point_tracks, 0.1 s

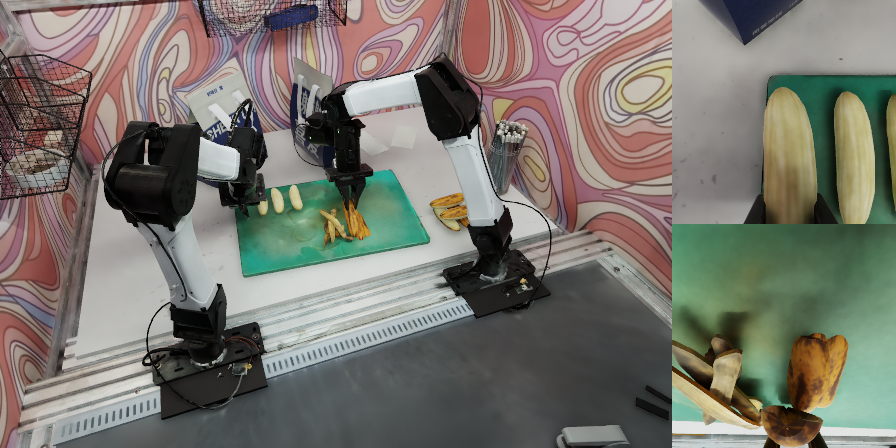R 36 -47 1005, 7 91 40, 97 -16 18, 16. L -229 -61 1021, -22 18 96, 96 -16 25, 24. Camera 709, -1 -74 -67
0: (347.9, 155.8, 0.957)
1: (343.5, 205.7, 1.002)
2: (358.1, 203.5, 1.009)
10: (242.5, 185.6, 0.906)
11: (251.5, 197.5, 1.026)
12: (233.0, 200.1, 1.015)

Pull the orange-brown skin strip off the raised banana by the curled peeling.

0: (350.1, 155.3, 0.951)
1: (346.7, 205.1, 0.999)
2: (360.5, 202.8, 1.005)
10: (240.6, 186.0, 0.926)
11: (253.3, 199.6, 1.046)
12: (235.9, 202.4, 1.039)
